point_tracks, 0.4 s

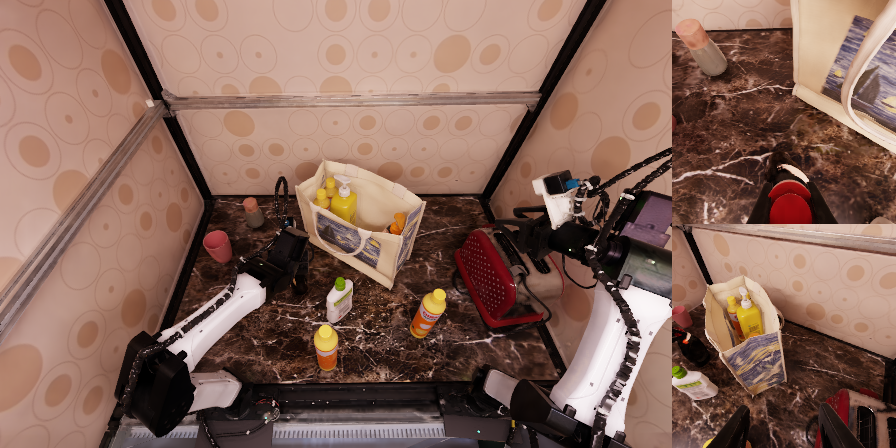R 352 -11 591, -46 -35 82, 87 -38 33, 51. L -123 86 834, -1 -14 99, 100 0 1, 25. Camera 881, 0 -64 -77
0: (579.0, 242.3, 0.493)
1: (499.1, 225.2, 0.579)
2: (523.0, 211.9, 0.603)
10: (286.2, 265.9, 0.716)
11: (300.7, 254.1, 0.835)
12: (284.9, 254.2, 0.834)

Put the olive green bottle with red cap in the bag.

0: (579.1, 242.3, 0.493)
1: (499.0, 225.3, 0.579)
2: (523.1, 211.8, 0.603)
10: (286.1, 262.8, 0.711)
11: (296.3, 249.1, 0.829)
12: (289.2, 249.3, 0.829)
